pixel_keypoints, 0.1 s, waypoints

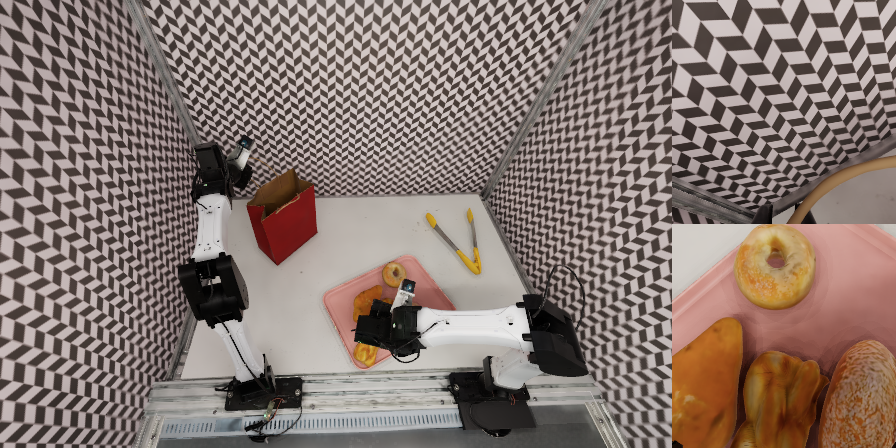R 168 245 788, 16 -8 98, 95 28 -13, 94. L -286 -189 856, 9 -50 86, 84 50 20, 9. Camera 881, 0 -62 -78

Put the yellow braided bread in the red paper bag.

R556673477536634483576653474 L385424483406408486400404489
